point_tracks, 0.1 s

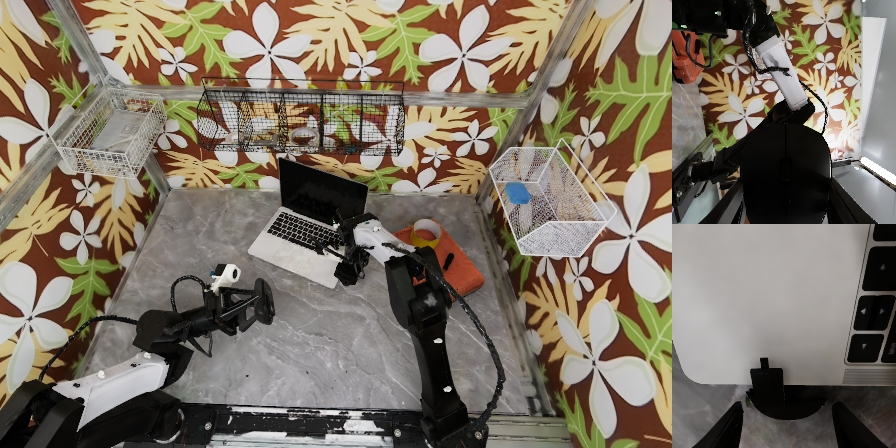R 42 150 986, -7 59 80, 42 -71 57, 65. L -158 158 674, 95 -32 -3, -21 -57 -80, 56. Camera 888, 0 -61 -79
0: (354.8, 253.2, 0.889)
1: (344.4, 285.7, 0.962)
2: (355.4, 263.2, 1.010)
10: (204.2, 319.8, 0.677)
11: (251.2, 293.9, 0.644)
12: (266.2, 308.0, 0.705)

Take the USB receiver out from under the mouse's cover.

0: (355.4, 244.6, 0.853)
1: (344.2, 278.9, 0.926)
2: (355.3, 255.8, 0.974)
10: (204.2, 319.7, 0.677)
11: (252.3, 294.9, 0.648)
12: (265.3, 307.1, 0.700)
